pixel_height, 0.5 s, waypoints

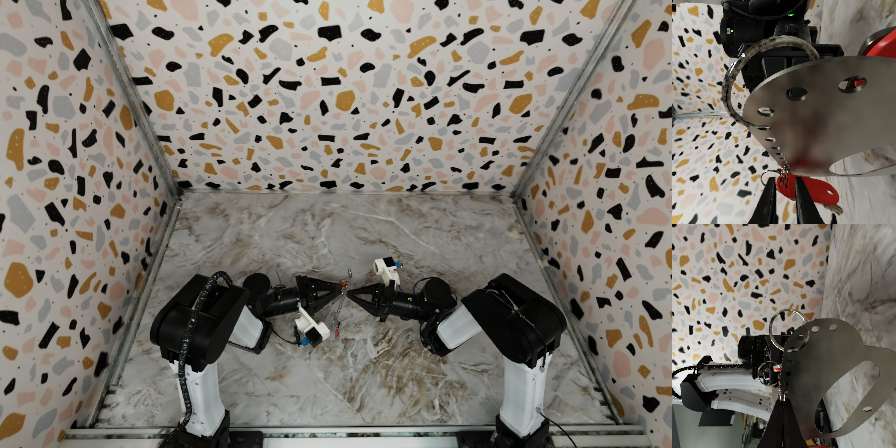R 56 739 405, -98 -5 18, -5 100 5, 2. L 19 738 416, 97 -2 24, 1 100 4, 14. Camera 875, 2 77 64, 100 -2 0

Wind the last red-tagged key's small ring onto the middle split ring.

R353294139501500501498 L337291137500501500487
